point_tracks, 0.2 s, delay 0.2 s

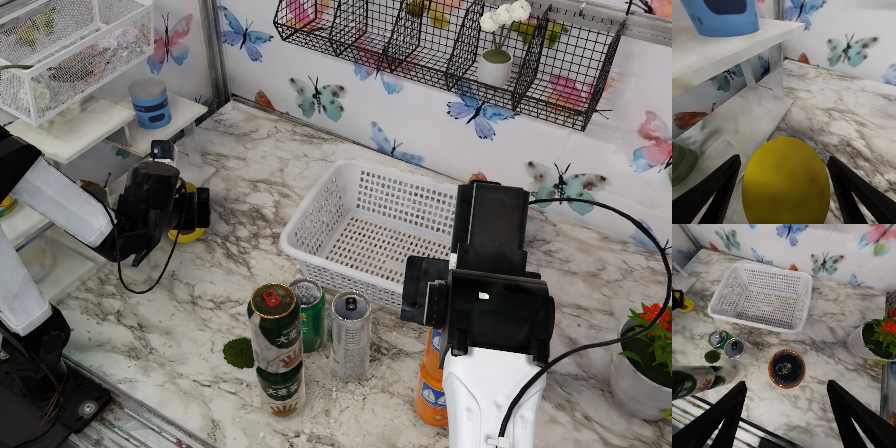R 142 77 700, 12 5 99, 98 13 -13, 87. L -280 -50 1135, 5 -32 95, 100 4 -4, 93. Camera 823, 0 -73 -69
0: (475.3, 300.9, 0.581)
1: (416.5, 286.9, 0.707)
2: (514.6, 300.9, 0.693)
10: (158.0, 216.9, 1.022)
11: (210.3, 197.2, 1.133)
12: (147.8, 194.8, 1.137)

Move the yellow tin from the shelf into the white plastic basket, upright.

0: (475.5, 300.9, 0.581)
1: (415.9, 286.8, 0.707)
2: (515.2, 300.9, 0.693)
10: (153.4, 210.3, 1.025)
11: (211.6, 207.7, 1.136)
12: (151.5, 200.5, 1.150)
